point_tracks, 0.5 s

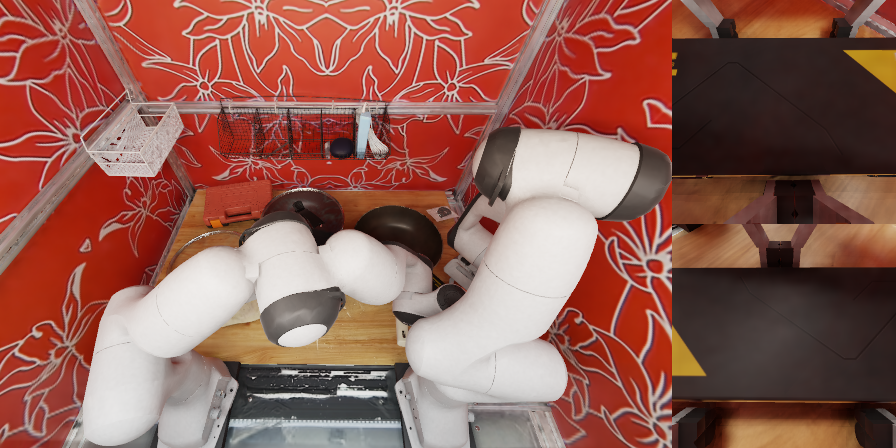R 416 238 911, -32 77 56, -63 -61 48, 78. L 328 291 856, 25 44 86, 63 60 -49, 0. Camera 876, 0 -62 -78
0: (485.7, 272.2, 0.844)
1: (476.0, 308.1, 0.887)
2: (450.7, 286.0, 0.935)
10: (446.2, 312.1, 0.752)
11: (445.2, 321.3, 0.851)
12: (439.8, 316.2, 0.861)

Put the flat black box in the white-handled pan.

0: (482.1, 277.0, 0.831)
1: (472.7, 313.0, 0.875)
2: (447.1, 290.3, 0.922)
10: (449.6, 306.5, 0.759)
11: (447.9, 316.7, 0.858)
12: (442.1, 311.3, 0.868)
